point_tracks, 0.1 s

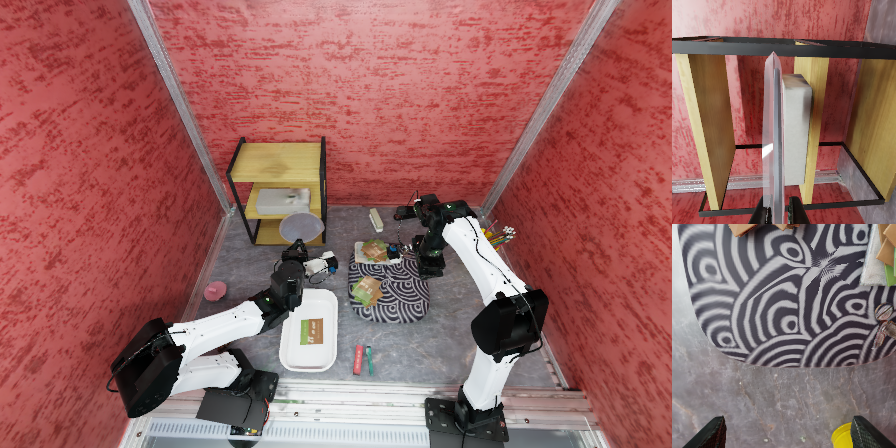R 253 125 801, -1 60 80, 0 -80 60, 66. L -108 59 800, 2 -69 73, 2 73 69, 7. Camera 883, -1 -65 -76
0: (433.5, 244.1, 0.705)
1: (424.3, 279.5, 0.775)
2: (418.8, 253.6, 0.827)
10: (294.1, 277.7, 0.712)
11: (299.9, 246.9, 0.809)
12: (298.9, 240.8, 0.790)

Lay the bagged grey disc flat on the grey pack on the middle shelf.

0: (433.5, 244.1, 0.705)
1: (424.3, 279.7, 0.775)
2: (418.8, 253.5, 0.827)
10: (284.9, 272.7, 0.713)
11: (293.0, 241.7, 0.806)
12: (292.3, 237.1, 0.793)
